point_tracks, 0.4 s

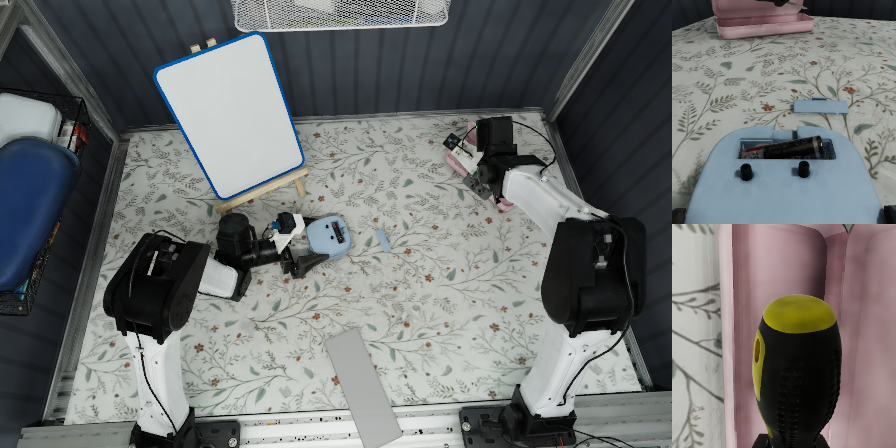R 346 -117 904, 31 -13 94, 60 -74 -30, 16. L -44 34 879, 93 -21 29, 33 84 -44, 87. Camera 836, -2 -45 -89
0: (491.4, 173.0, 0.790)
1: (482.4, 178.6, 0.909)
2: (493.9, 166.1, 0.898)
10: (262.6, 251.9, 0.844)
11: (323.8, 260.5, 0.855)
12: (308.9, 219.0, 0.902)

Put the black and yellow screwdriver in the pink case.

0: (490.1, 171.6, 0.791)
1: (482.4, 173.4, 0.907)
2: (488.6, 166.6, 0.901)
10: (262.9, 254.0, 0.844)
11: (323.3, 261.2, 0.857)
12: (310.2, 223.6, 0.901)
